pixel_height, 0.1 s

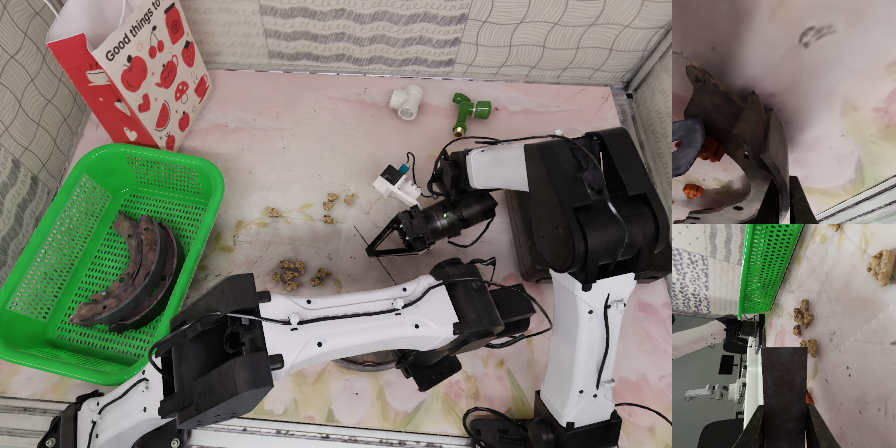R 53 650 284, -91 26 -32, 15 93 33, 26. L 93 676 118, -12 99 -4, 47 3 -88, 7. Camera 711, -1 89 45, 100 2 0

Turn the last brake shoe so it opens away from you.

R372253052496501499474 L404368032496504501493
